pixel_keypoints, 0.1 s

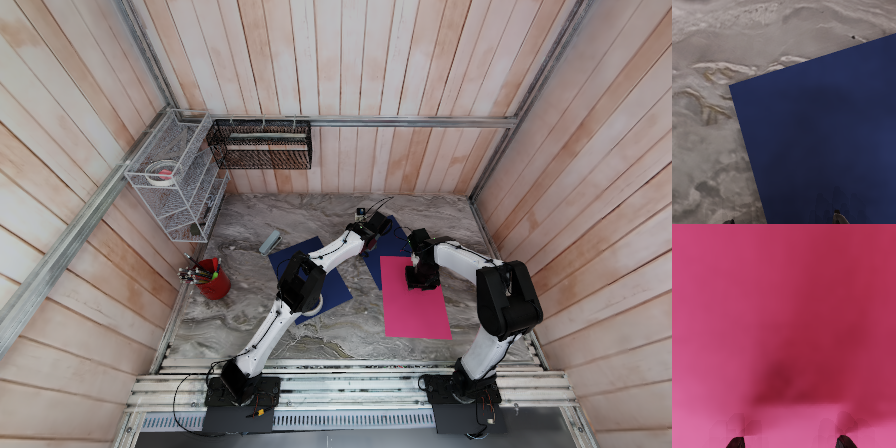R 277 218 938, 0 63 78, 100 4 -3, 43. L 86 59 1052, -7 1 100, 100 -4 7, 43. Camera 892, 0 -63 -78

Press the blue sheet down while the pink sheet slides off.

R589568499573594499588595500 L528525501528522501515523501
